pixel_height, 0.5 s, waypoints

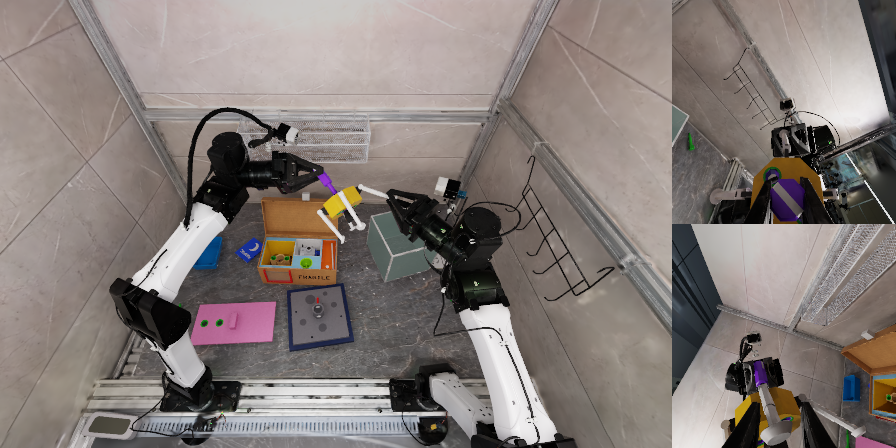R 128 422 430, -65 -8 75, 18 95 26, 29. L -38 396 482, 100 -4 1, -4 -87 -48, 19. Camera 905, 1 76 65, 100 -1 0

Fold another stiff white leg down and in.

R393198482501500500489 L317173509499501500481
